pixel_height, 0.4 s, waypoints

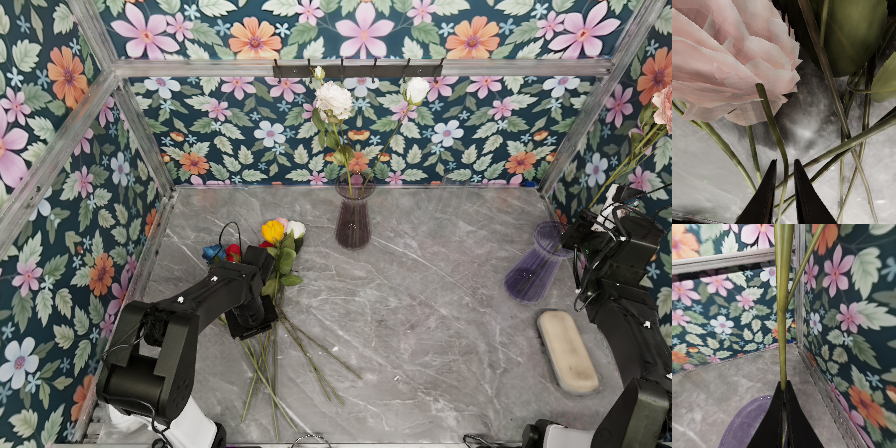R 503 614 525, 22 22 95, 96 12 -25, 3. L -185 859 386, -1 100 3, 91 0 41, 18. Camera 886, 0 77 63, 100 0 0

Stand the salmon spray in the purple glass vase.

R583218259499500508497 L257331027500500500499
